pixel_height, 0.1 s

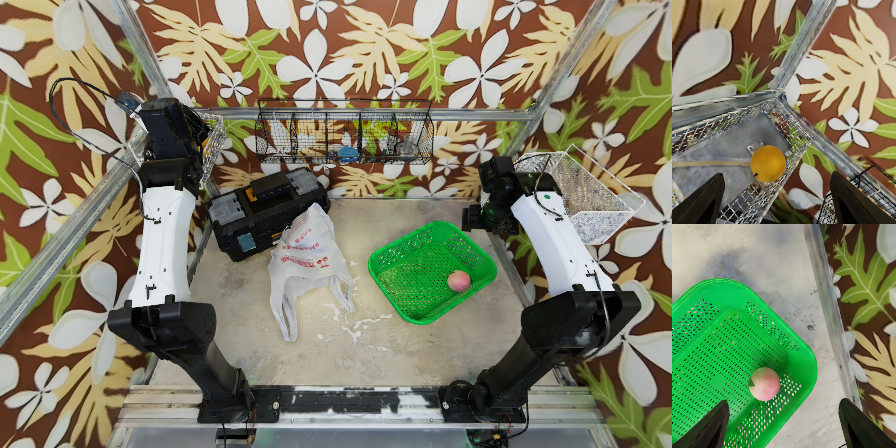R 416 557 438, 30 91 29, 94 -22 -26, 78. L -377 320 553, -51 14 85, 72 -48 51, 76. Camera 802, 0 77 63, 100 0 0

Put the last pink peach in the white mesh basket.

R477242216487486499501 L176129482500500500500
